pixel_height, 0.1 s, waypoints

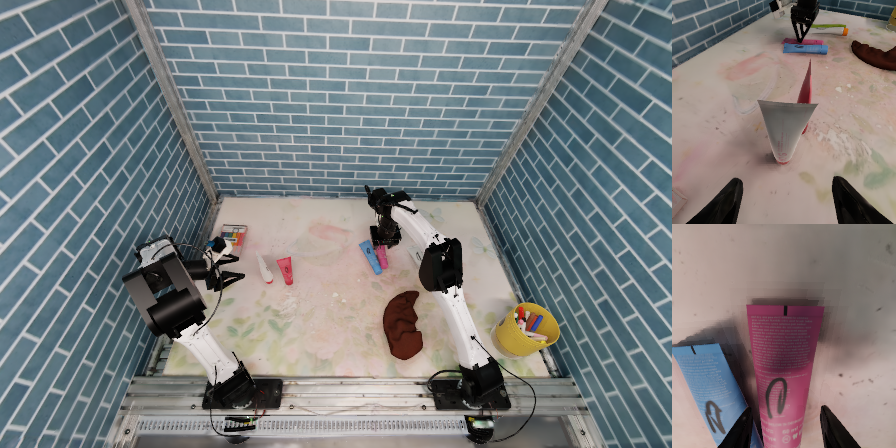R 196 859 616, 1 100 2, 100 -1 10, 46. L -273 750 452, 81 46 37, 44 -4 -90, 63. Camera 893, 2 77 64, 100 -3 0

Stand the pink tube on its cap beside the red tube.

R382250016496502500499 L237268143499500499499
